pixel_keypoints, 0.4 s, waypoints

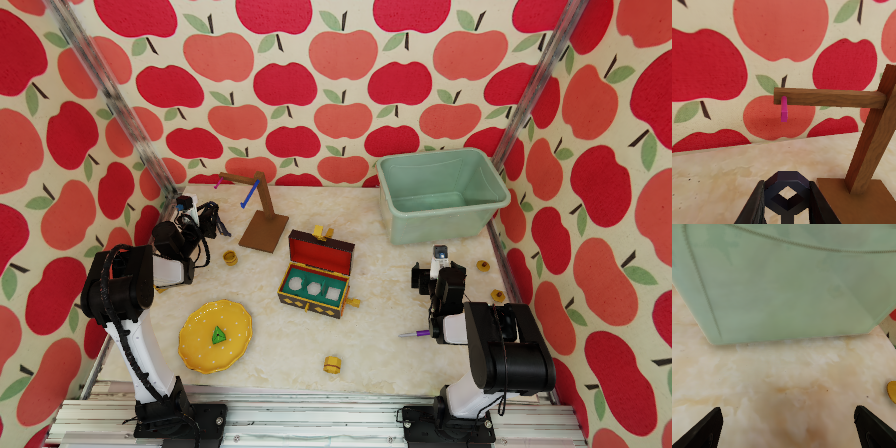R 281 119 920, 12 -48 87, 99 -3 -16, 93. L -377 -51 974, 27 -75 60, 96 18 -21, 29. Camera 885, -1 -61 -79

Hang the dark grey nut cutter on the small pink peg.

R605604500578562500618562500 L355509495378460488372458481
